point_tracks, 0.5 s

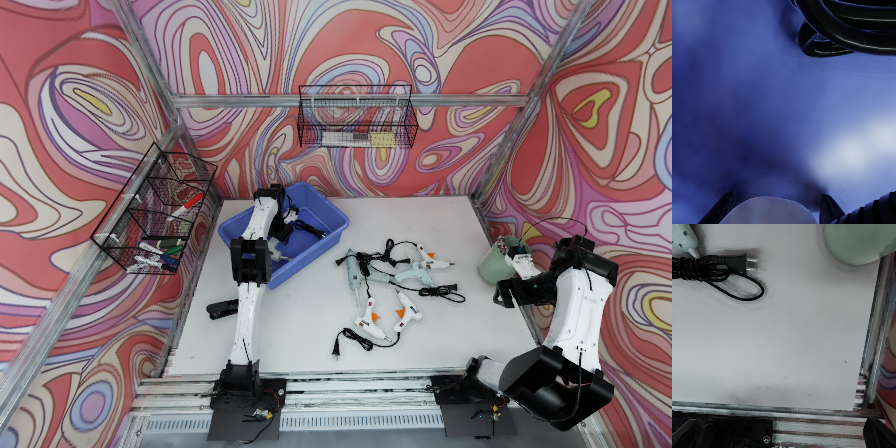R 474 196 729, -2 47 89, 100 -7 6, 93. L -217 59 1073, -2 61 80, 84 43 -31, 51. Camera 886, 0 -63 -77
0: (546.2, 285.8, 0.622)
1: (494.3, 299.8, 0.725)
2: (535.1, 296.0, 0.732)
10: (275.5, 220.2, 0.977)
11: (287.6, 243.3, 1.062)
12: (273.3, 235.0, 1.084)

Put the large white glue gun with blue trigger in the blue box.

0: (546.2, 285.9, 0.622)
1: (494.2, 299.8, 0.725)
2: (535.0, 296.0, 0.732)
10: (275.5, 219.5, 0.973)
11: (287.8, 242.5, 1.058)
12: (273.4, 234.2, 1.080)
